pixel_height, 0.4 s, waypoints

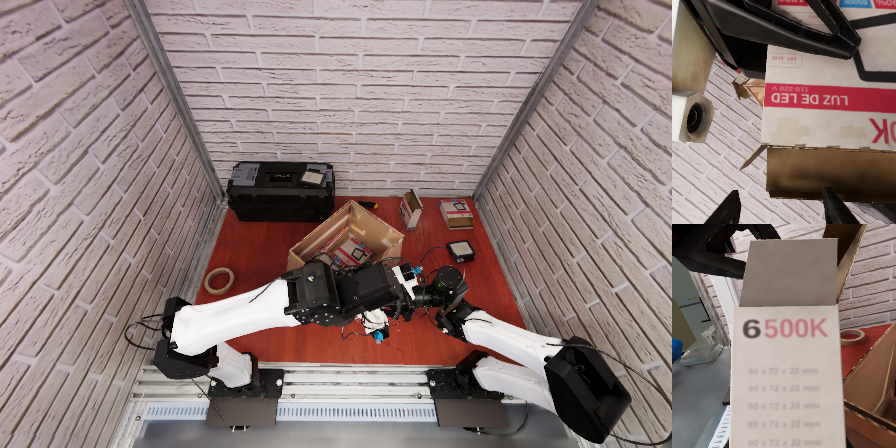R 103 653 282, -100 0 -7, -7 22 97, 37. L 71 556 295, 32 67 67, -81 56 -18, 51. Camera 893, 1 78 63, 100 -2 0

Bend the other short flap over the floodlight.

R373299240500500500498 L368277331500501504499
